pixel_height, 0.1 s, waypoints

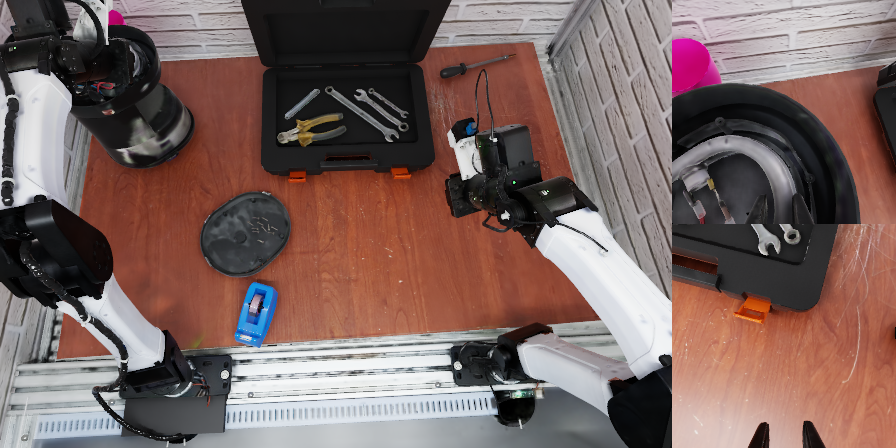R 223 691 336, -18 83 52, 95 1 32, 18. L -371 600 540, 7 71 70, 100 0 -10, 13. Camera 856, 1 94 35, 100 -1 0

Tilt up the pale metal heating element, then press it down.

R455184165501501500501 L125060251499498498524
